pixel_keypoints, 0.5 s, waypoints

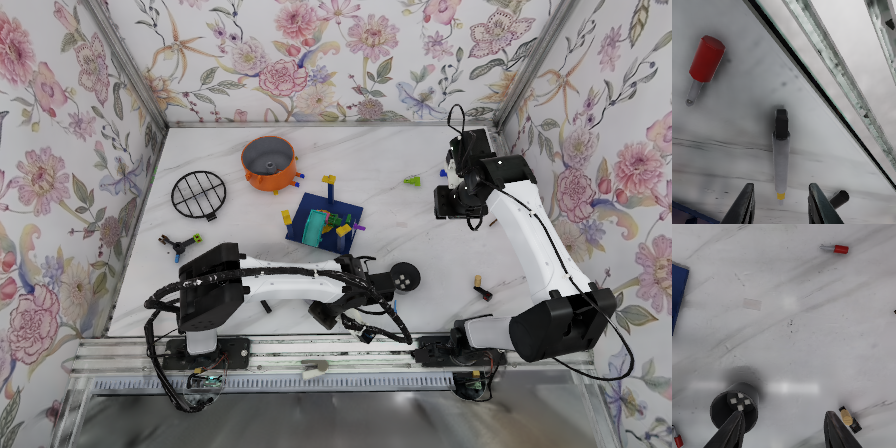R 257 -30 816, -2 21 98, 100 -2 2, 49. L -24 204 858, -23 38 90, -63 65 -43, 34. Camera 903, 0 -50 -87

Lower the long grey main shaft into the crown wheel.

R631458500598481500624480500 L496631525482647531497619526
